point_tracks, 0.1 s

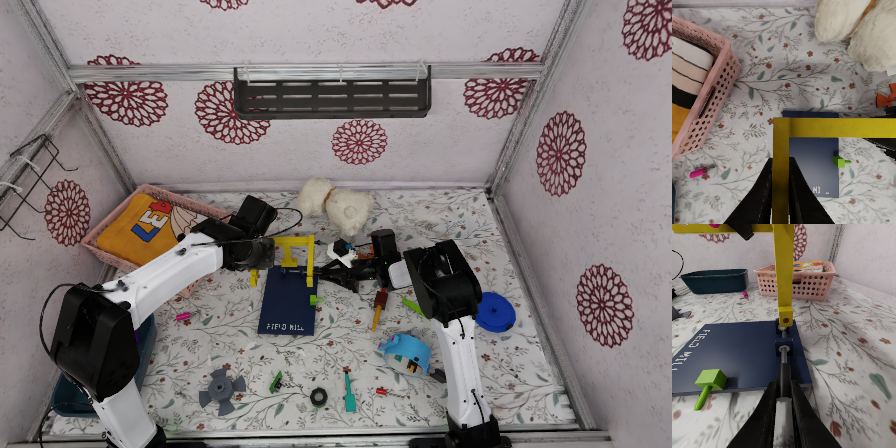R -30 131 1026, -95 12 28, 10 -74 66, 14. L -185 78 911, 0 18 98, 100 0 0, 12. Camera 900, 0 -65 -76
0: (369.0, 269.3, 0.993)
1: (324.1, 278.6, 1.015)
2: (325.6, 268.1, 1.037)
10: (246.1, 251.4, 0.793)
11: (264.6, 257.0, 0.911)
12: (251.0, 257.0, 0.911)

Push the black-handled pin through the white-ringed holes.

0: (372.0, 270.6, 0.987)
1: (327.4, 278.3, 1.018)
2: (329.2, 268.7, 1.037)
10: (246.2, 251.5, 0.793)
11: (262.0, 257.0, 0.911)
12: (253.6, 257.0, 0.911)
